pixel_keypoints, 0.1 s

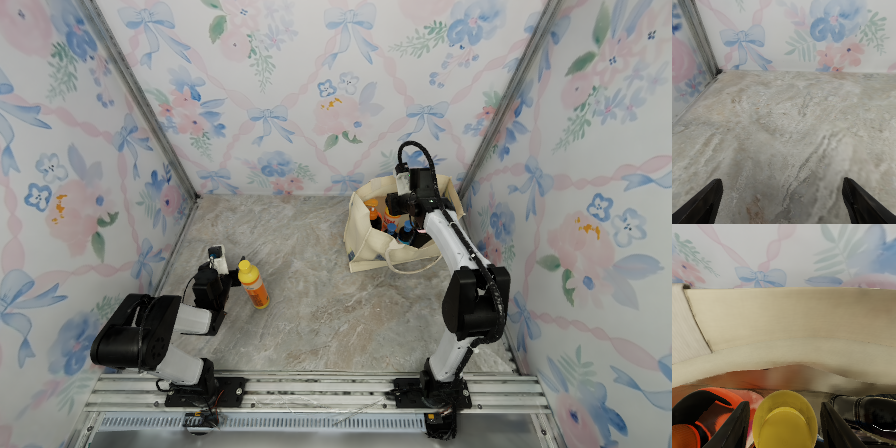R 193 -78 906, -19 -18 96, 97 -19 16, 49. L -355 122 924, -10 -56 82, 100 -6 8, 92. Camera 889, 1 -63 -78

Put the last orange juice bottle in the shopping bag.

R577469466550469475573459471 L384595500
